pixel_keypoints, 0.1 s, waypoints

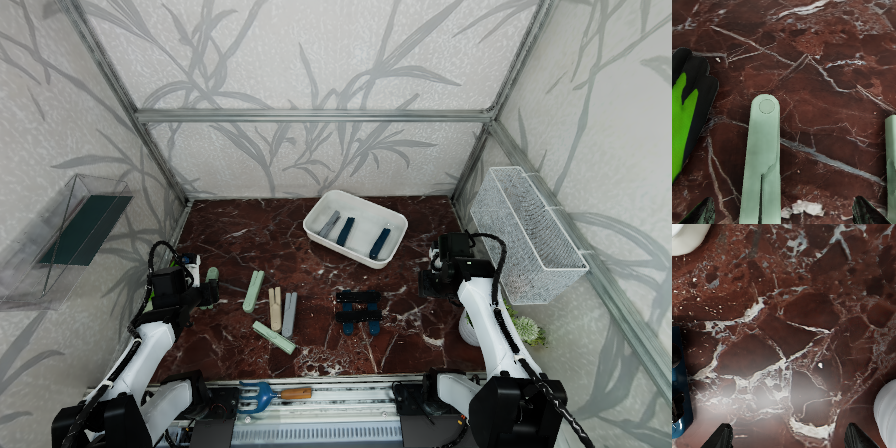R 269 181 799, -1 34 94, 100 6 -1, 58. L -395 183 852, -7 -12 99, 100 -8 6, 72. Camera 891, 1 -63 -78

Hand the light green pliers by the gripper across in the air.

R611586508580594508611598505 L345632508379609507350612508
